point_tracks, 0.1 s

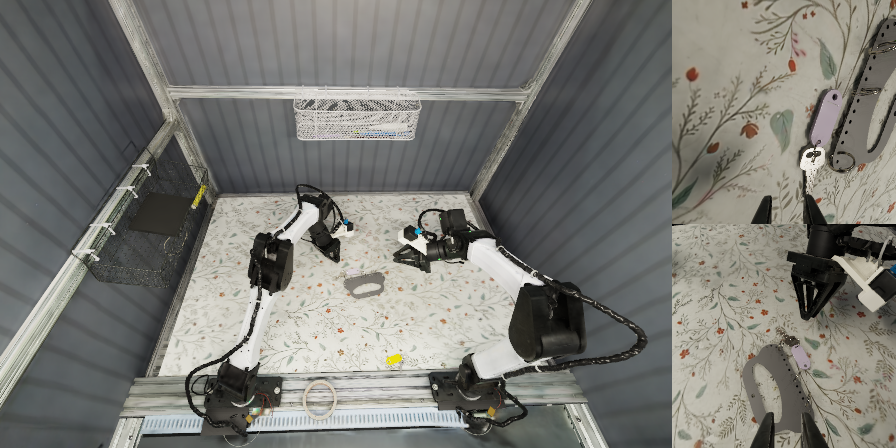R 185 100 825, -86 21 47, 16 -76 63, 15. L -2 122 970, 41 76 51, 51 27 -82, 20. Camera 876, 1 -63 -78
0: (438.6, 250.5, 0.769)
1: (397.3, 262.1, 0.814)
2: (397.5, 252.3, 0.837)
10: (320.4, 233.5, 0.909)
11: (338.2, 260.7, 0.953)
12: (332.6, 256.5, 0.986)

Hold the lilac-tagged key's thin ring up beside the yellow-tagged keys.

0: (438.6, 250.6, 0.769)
1: (397.3, 262.1, 0.814)
2: (397.5, 252.4, 0.836)
10: (322.8, 235.5, 0.911)
11: (340.6, 263.9, 0.947)
12: (335.2, 260.2, 0.980)
